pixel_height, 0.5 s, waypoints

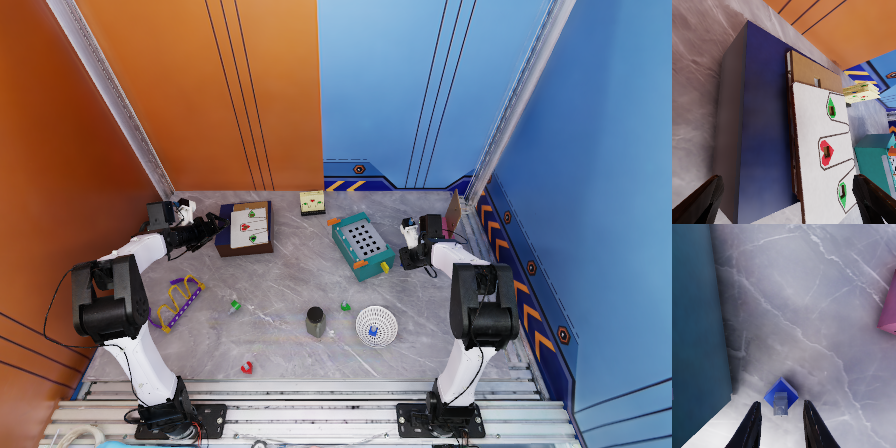R 229 831 572, -14 86 50, 96 -1 28, 29. L -374 765 631, 46 59 67, 75 -66 7, 92. Camera 879, 0 76 65, 100 0 0

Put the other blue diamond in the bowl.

R407260034499500500501 L217230114499500500501
